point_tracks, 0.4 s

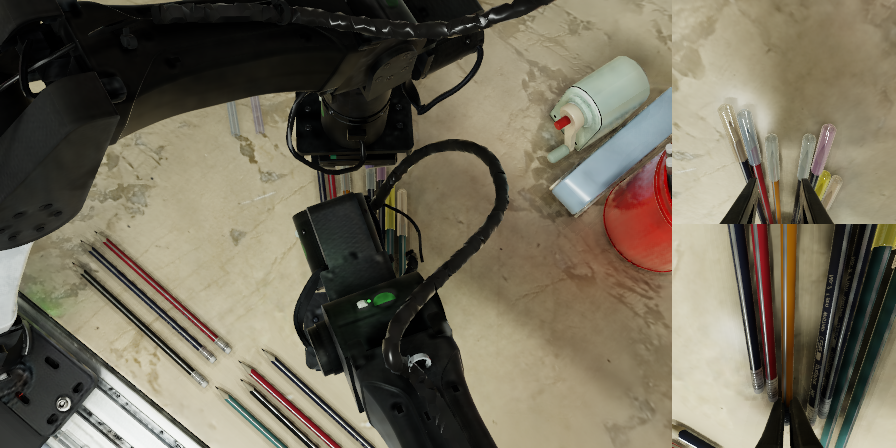R 21 100 739, -3 13 99, 100 -6 4, 6. L 15 -65 752, -1 32 95, 100 -3 2, 29. Camera 756, 0 -23 -97
0: (366.6, 328.0, 0.620)
1: (344.1, 327.9, 0.739)
2: (370.8, 326.1, 0.740)
10: (355.4, 99.8, 0.639)
11: (376.3, 157.4, 0.753)
12: (326.2, 158.9, 0.752)

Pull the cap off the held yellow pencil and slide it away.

0: (368.1, 328.9, 0.577)
1: (346.6, 329.9, 0.695)
2: (368.4, 328.4, 0.696)
10: (355.5, 100.0, 0.639)
11: (376.5, 157.5, 0.753)
12: (325.9, 159.0, 0.752)
